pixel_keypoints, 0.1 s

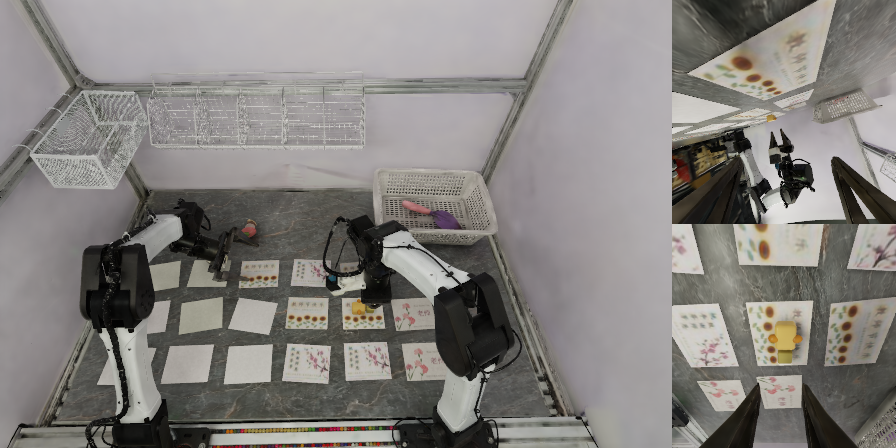R 92 184 879, 0 64 77, -1 -77 64, 40. L -232 99 933, 86 34 39, 19 -91 37, 91. Camera 883, 1 -63 -78

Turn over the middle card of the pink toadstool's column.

R541571492538628491536591497 L363545489418538464399598515
